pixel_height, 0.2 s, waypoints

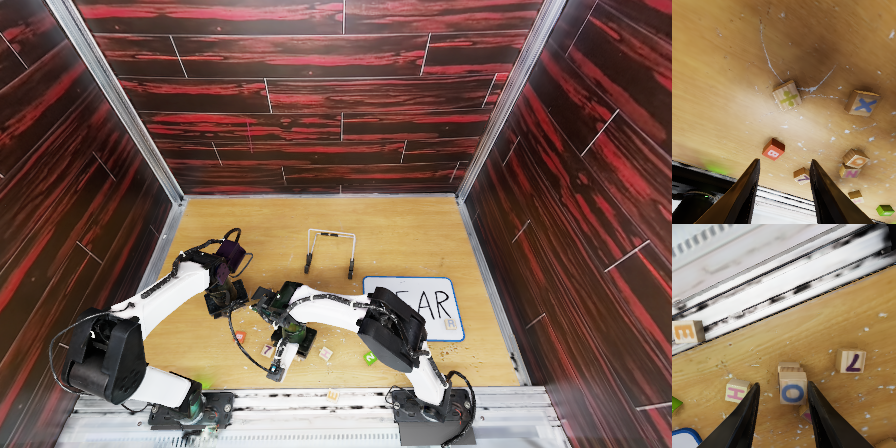R -109 848 221, -6 97 -25, -94 4 34, 48. L -289 826 333, -1 100 -1, 88 1 47, 47. Camera 908, 0 79 61, 100 0 0

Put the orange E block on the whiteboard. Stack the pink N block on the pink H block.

R301357083508500500499 L245313077500496500501
